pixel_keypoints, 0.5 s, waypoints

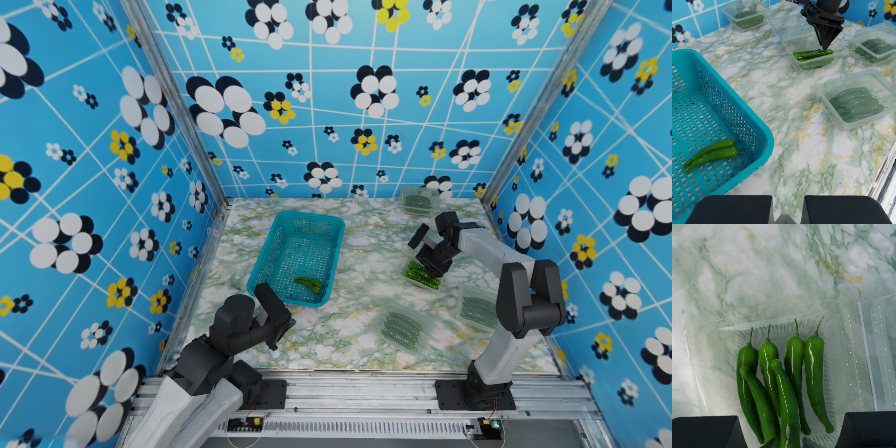R 330 170 925, -24 48 84, 59 -62 52, 22. L -113 255 702, 66 -9 74, 63 59 -50, 0. Camera 875, -1 -64 -77

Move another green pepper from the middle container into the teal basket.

R614563529592590523598574528 L414677500
